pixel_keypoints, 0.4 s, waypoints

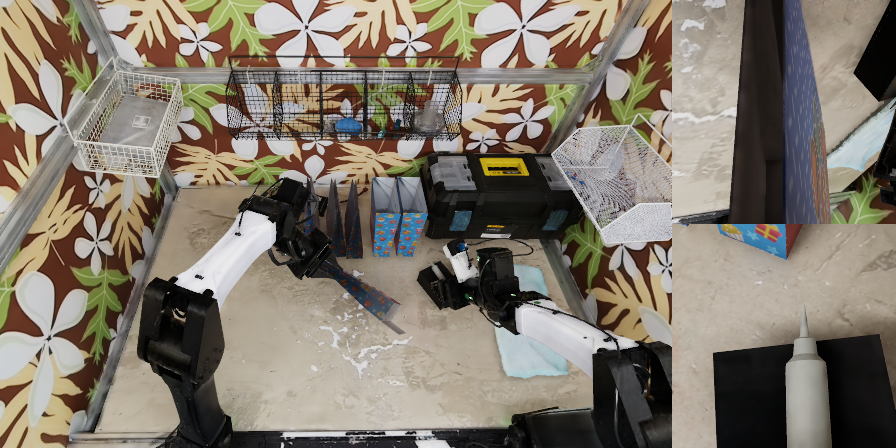R 268 141 909, -31 -4 95, 92 -27 29, 68. L -3 102 813, 65 52 55, 63 -78 0, 22. Camera 878, 0 -62 -78

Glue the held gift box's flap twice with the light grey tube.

R640602519595592519623576514 L460526525505567504494584503
